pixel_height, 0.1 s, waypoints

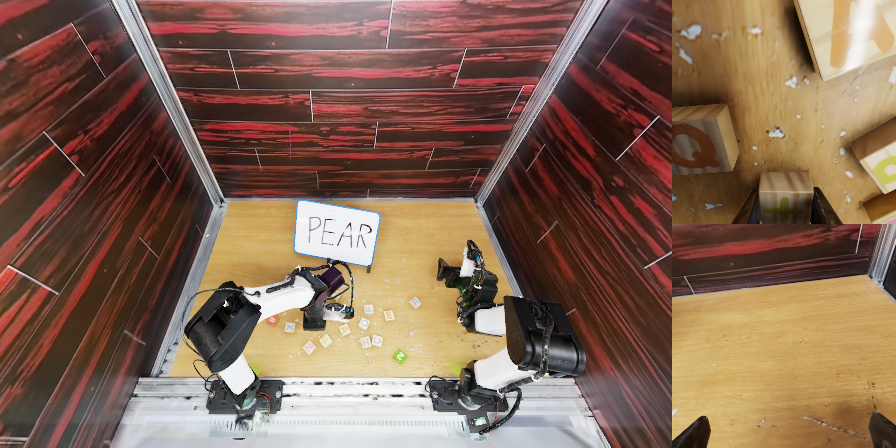R 399 801 482, 2 30 95, 100 8 -4, 94. L -65 871 307, -1 100 -1, 1 -1 -100, 28. Camera 891, 0 78 63, 100 0 0

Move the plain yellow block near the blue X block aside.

R455263090 L316322020500500500512
